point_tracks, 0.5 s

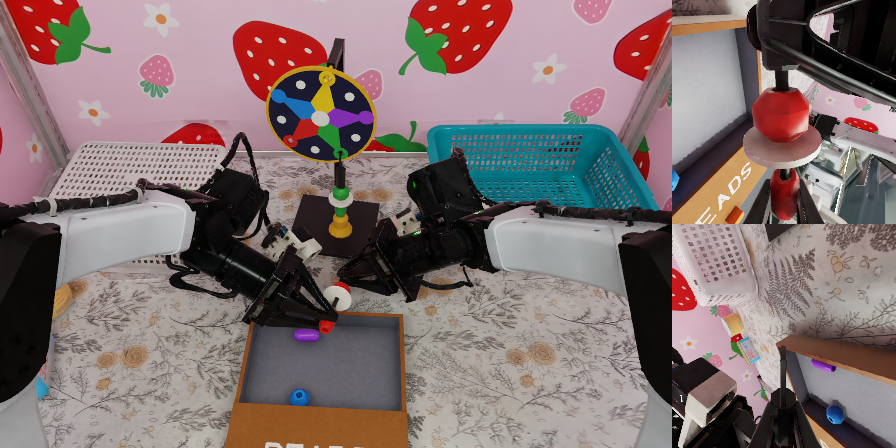R 19 72 750, -78 31 54, 53 78 33, 14. L -17 119 676, 84 52 13, 48 -63 -61, 18. Camera 714, 0 -69 -73
0: (423.7, 251.2, 0.685)
1: (343.2, 265.8, 0.744)
2: (355.9, 284.0, 0.755)
10: (241.7, 268.8, 0.661)
11: (330.1, 309.1, 0.665)
12: (316.2, 324.5, 0.688)

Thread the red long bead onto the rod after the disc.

0: (423.7, 251.2, 0.685)
1: (345.9, 269.6, 0.746)
2: (353.3, 280.3, 0.753)
10: (249.4, 257.1, 0.678)
11: (333.2, 300.6, 0.681)
12: (322.1, 312.9, 0.700)
